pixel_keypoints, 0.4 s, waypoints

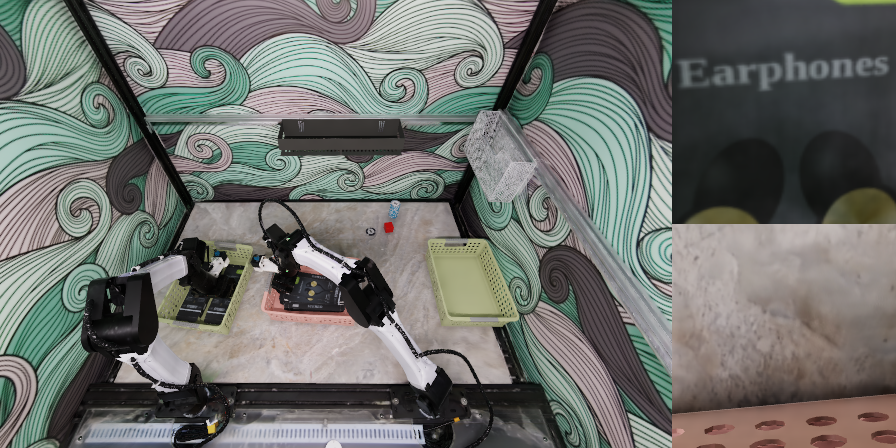R -171 188 947, -28 58 77, 18 -76 63, 76. L -366 229 937, 22 52 82, 97 -4 -24, 81. Camera 883, -1 -65 -76

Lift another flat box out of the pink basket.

R454560501444602505453568498 L367584500402604501377603499
